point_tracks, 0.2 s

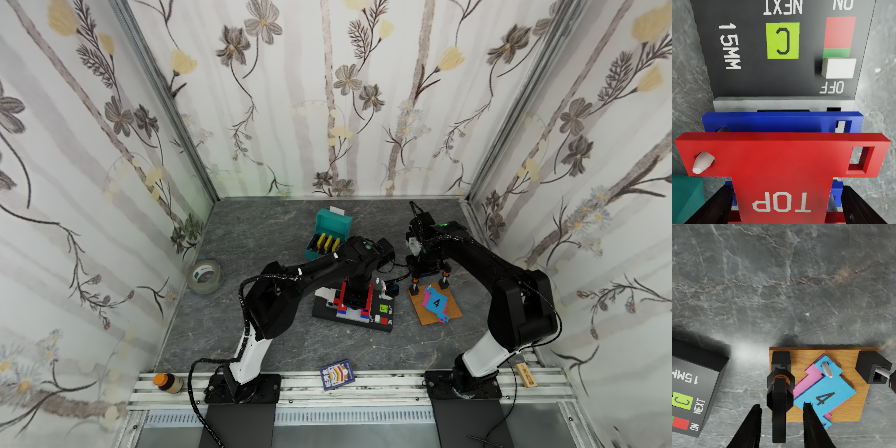R 268 164 891, -1 57 82, 98 -18 13, 29. L 64 223 859, -1 63 78, -19 76 -62, 78. Camera 908, 0 -63 -78
0: (428.9, 256.9, 0.793)
1: (411.2, 275.8, 0.888)
2: (425.3, 272.7, 0.895)
10: (359.1, 276.7, 0.766)
11: (353.9, 310.0, 0.829)
12: (358.6, 281.2, 0.889)

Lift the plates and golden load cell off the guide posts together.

0: (430.2, 255.2, 0.782)
1: (412.1, 274.3, 0.878)
2: (426.5, 271.3, 0.884)
10: (359.1, 279.5, 0.782)
11: (354.4, 312.4, 0.844)
12: (358.9, 284.0, 0.905)
